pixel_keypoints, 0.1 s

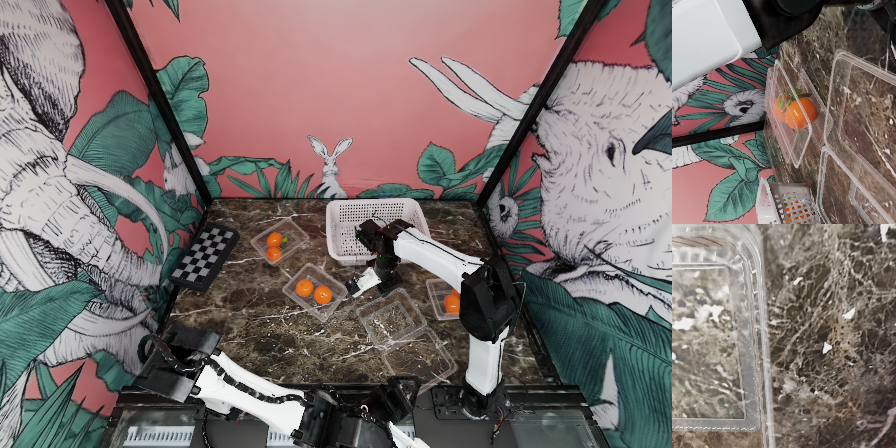R 134 192 859, 0 69 73, -41 -66 63, 44. L 149 353 612, 79 -14 60, -33 73 60, 79. Camera 882, 1 -64 -77

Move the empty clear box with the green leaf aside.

R548569525550616521537587526 L529793500558761503582732497
